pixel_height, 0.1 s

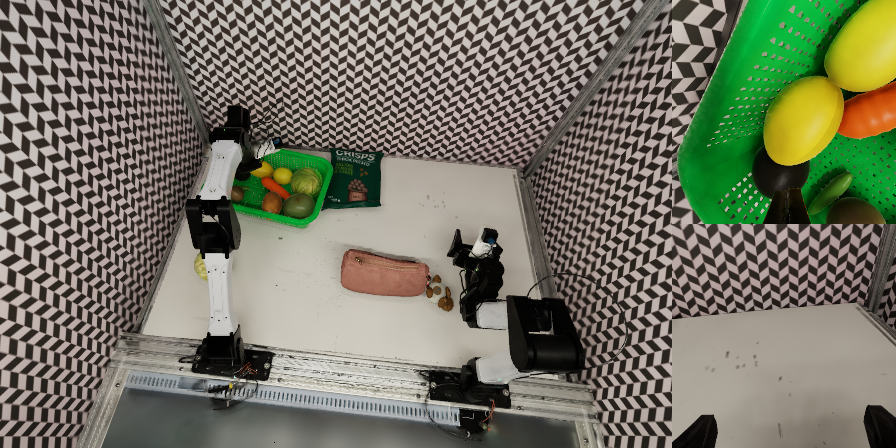R 402 861 471, 18 16 97, 98 2 -19, 82. L -251 858 735, -2 88 47, 38 44 -81, 0. Camera 978, 2 86 51, 100 -2 0

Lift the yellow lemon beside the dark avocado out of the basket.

R473237117500500500499 L250161117499500500500
